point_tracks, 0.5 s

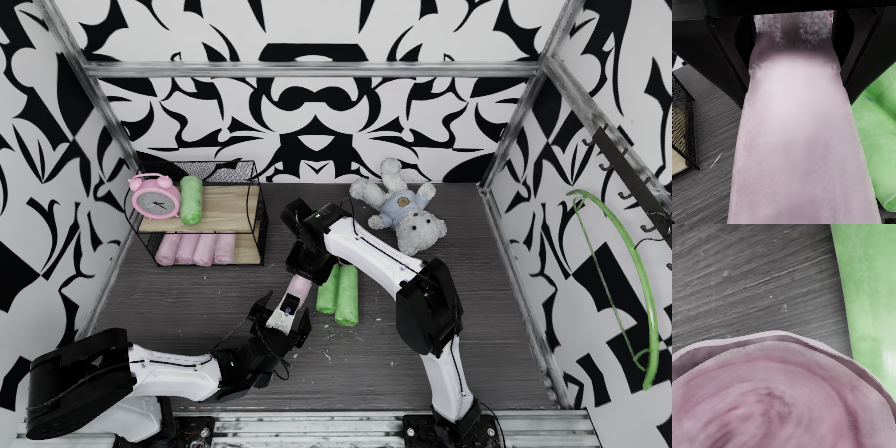R -77 129 889, -24 54 81, 91 42 0, 38. L -114 189 854, 22 -56 80, 90 44 6, 86. Camera 899, 2 -62 -79
0: (314.4, 253.5, 0.792)
1: (294.0, 271.7, 0.889)
2: (315.5, 281.5, 0.889)
10: (268.8, 346.6, 0.758)
11: (308.0, 314.0, 0.857)
12: (267.3, 294.7, 0.850)

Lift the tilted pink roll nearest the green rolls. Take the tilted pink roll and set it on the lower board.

0: (314.5, 253.7, 0.792)
1: (301.1, 275.1, 0.889)
2: (308.5, 278.5, 0.888)
10: (277.0, 334.5, 0.763)
11: (305.9, 297.2, 0.855)
12: (288.8, 288.9, 0.855)
